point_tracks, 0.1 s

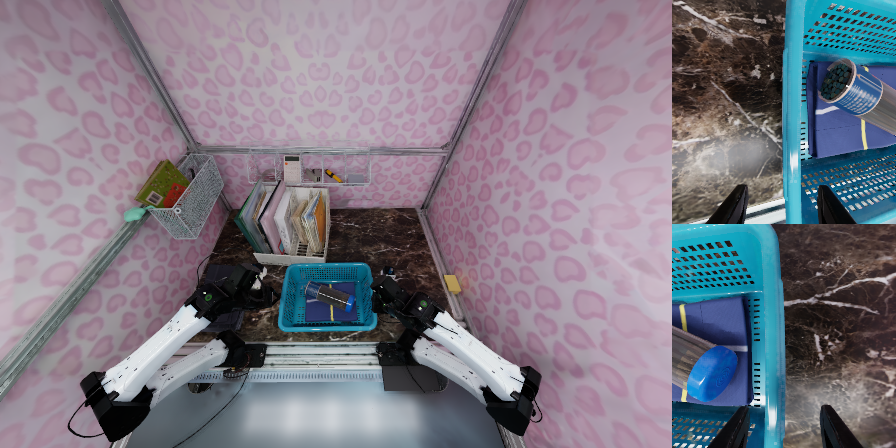R 156 269 742, -14 19 97, 99 12 12, 46. L -229 267 738, 38 32 87, 92 -26 -30, 46. Camera 884, -1 -64 -76
0: (393.3, 305.2, 0.626)
1: (370.6, 298.1, 0.738)
2: (388.3, 299.5, 0.746)
10: (246.5, 298.3, 0.634)
11: (279.5, 297.2, 0.729)
12: (264.3, 300.1, 0.748)

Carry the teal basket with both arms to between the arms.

0: (392.5, 305.0, 0.624)
1: (369.0, 297.6, 0.736)
2: (386.6, 299.0, 0.746)
10: (246.8, 298.4, 0.634)
11: (279.8, 297.5, 0.728)
12: (264.5, 300.3, 0.748)
